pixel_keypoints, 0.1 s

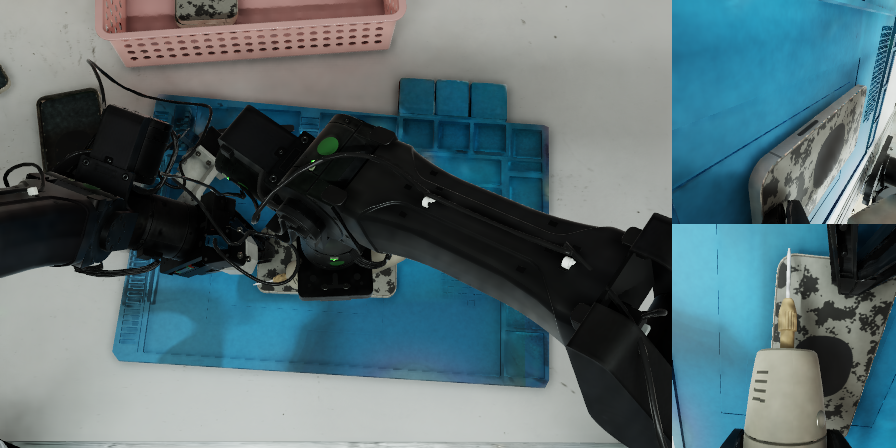R -3 42 815, -1 31 95, -4 -95 31, 35. L -78 29 875, 79 23 56, 61 -23 -76, 0. Camera 859, 0 -32 -95

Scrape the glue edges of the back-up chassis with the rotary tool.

R504508506504581511503552498 L322505502429543505419549504
